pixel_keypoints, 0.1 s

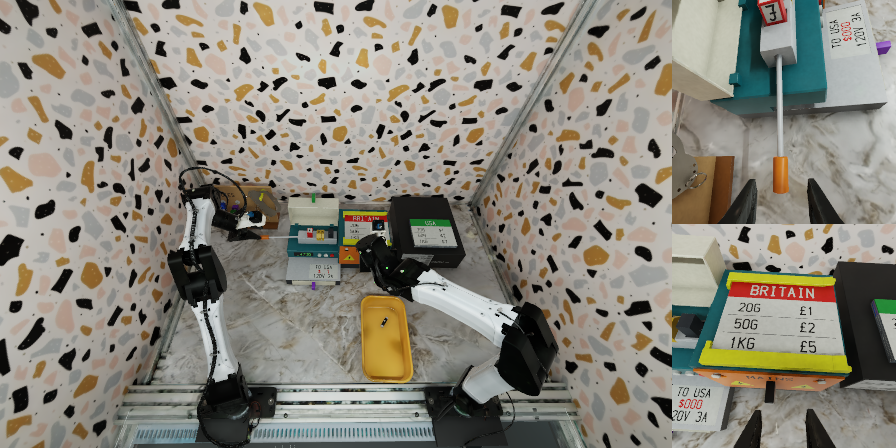R 113 79 843, -3 -26 97, 100 -2 2, 30. L -264 29 946, 67 33 66, -1 90 -43, 35. Camera 905, 2 -63 -78

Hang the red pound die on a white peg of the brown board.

R530555514519530510532529509 L388493482422523478423498488
